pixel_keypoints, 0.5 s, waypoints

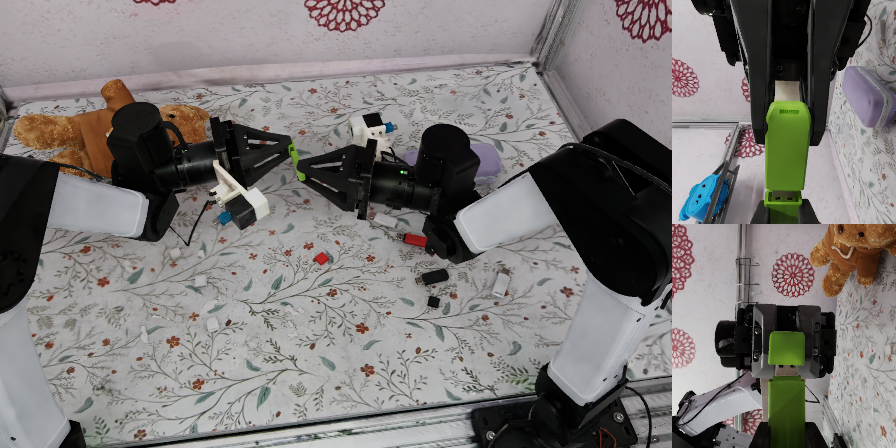R -38 -70 667, -98 -16 9, -1 54 84, 18. L -76 -108 690, 96 -22 15, 0 57 82, 17. Camera 691, 0 -58 -82

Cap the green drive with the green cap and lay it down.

R552444495468408519468422496 L361411502448394490446379510
